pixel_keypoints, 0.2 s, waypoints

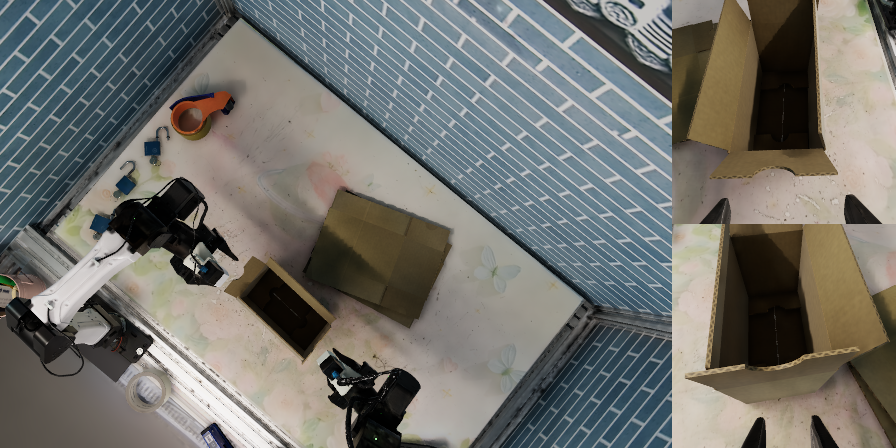R -8 283 1165, -54 -52 66, 73 -69 6, 23. L -235 93 1141, 59 53 62, -64 77 -4, 64. Camera 1355, 0 -8 -100

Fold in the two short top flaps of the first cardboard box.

R529762500488713500505687500 L352568472384622491410569482
